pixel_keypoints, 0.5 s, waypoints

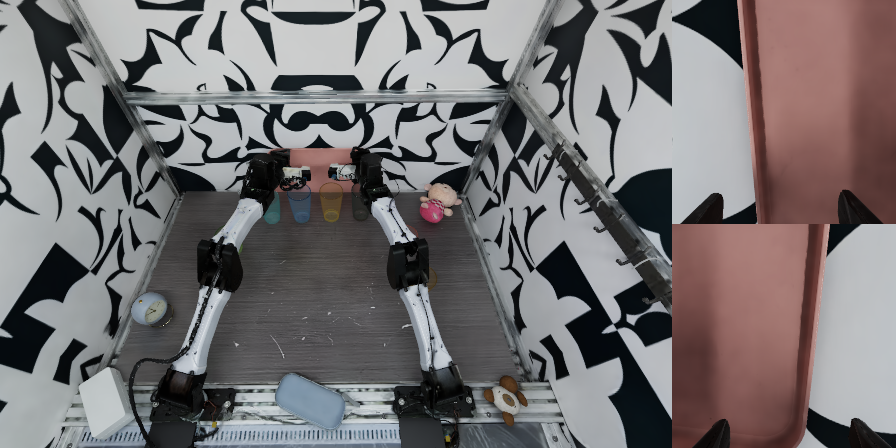R 70 -240 1094, -22 -66 72, -8 -72 -69, 61. L -173 -230 1089, 28 -63 73, -6 74 67, 62. Camera 902, 1 -62 -79

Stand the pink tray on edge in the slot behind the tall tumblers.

R531424496522406493523375478 L432425497445407495441375479
